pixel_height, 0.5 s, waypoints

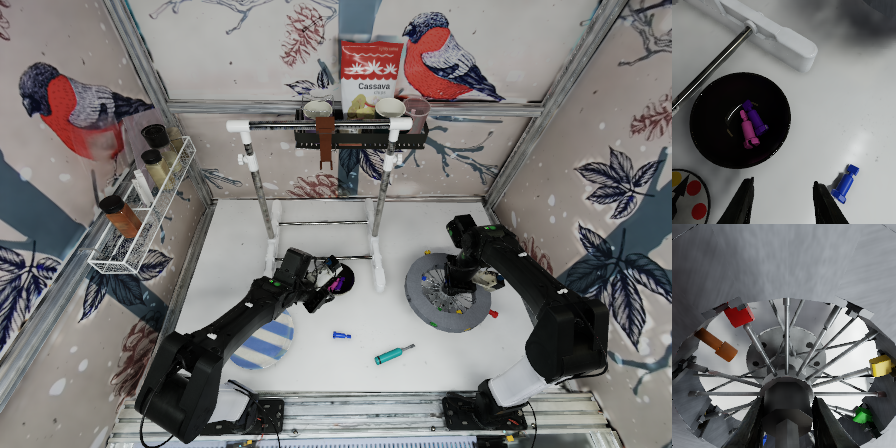R 340 764 395, -1 100 1, -14 1 -99, 32. L -16 777 381, 56 76 33, 58 -7 -81, 38. Camera 894, 1 77 63, 100 -1 0

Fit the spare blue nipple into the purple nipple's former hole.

R450286130500500500468 L327317087516558471501
